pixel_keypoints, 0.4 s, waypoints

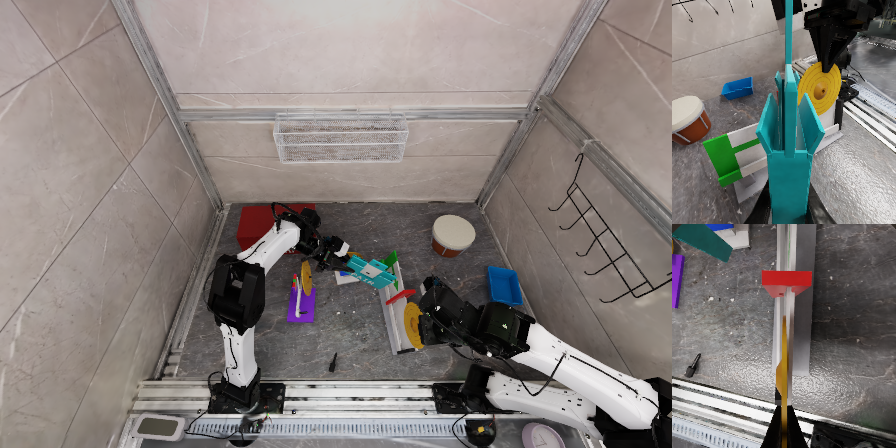R 225 261 710, -21 29 93, 97 -1 22, 3. L 43 122 793, 89 45 1, -40 80 -44, 17. Camera 901, 0 -64 -77

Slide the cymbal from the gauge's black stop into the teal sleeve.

R629650423592644437598644435 L478535500513568504516559495
